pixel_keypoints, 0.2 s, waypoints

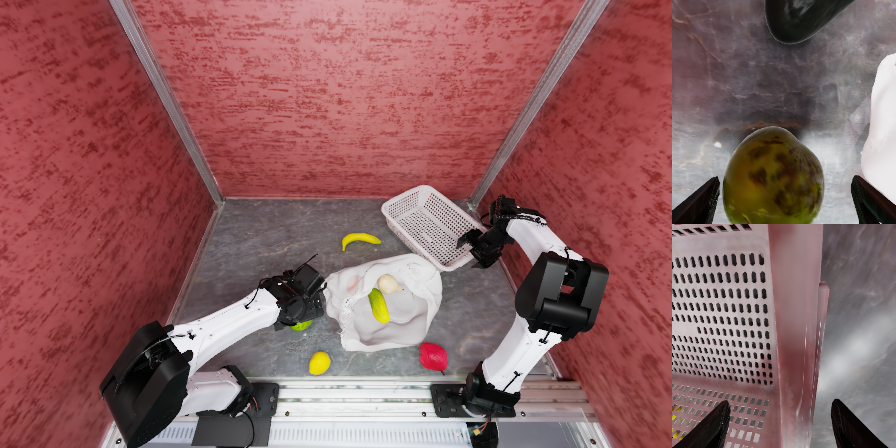R 442 108 825, -12 49 86, 52 77 -37, 68. L -105 271 735, 4 45 89, 96 -28 10, 91. Camera 799, 1 -63 -77

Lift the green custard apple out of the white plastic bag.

R652526504621535501638563506 L458628525482628521448646520
